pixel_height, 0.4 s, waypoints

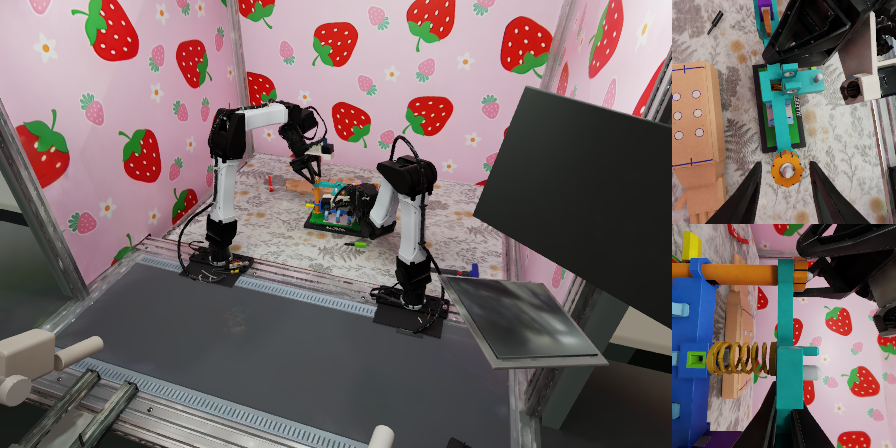R 47 714 1220, -25 0 97, -1 -100 0, 14. L -71 692 1260, 44 87 -23, -39 -4 -92, 48. Camera 872, 0 58 82, 100 0 0

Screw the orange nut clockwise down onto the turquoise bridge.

R349189158500500500487 L315175186504454499501
